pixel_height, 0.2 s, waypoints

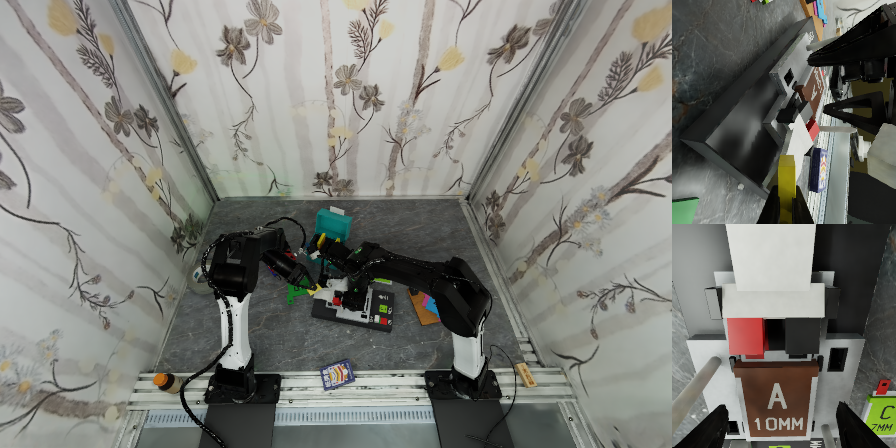R 61 835 374, -3 100 1, 20 -1 98, 76. L -77 835 410, 79 46 -41, 28 -86 -44, 10. Camera 908, 0 78 63, 100 0 0

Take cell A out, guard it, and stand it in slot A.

R355301057498500497501 L312288069500501501493
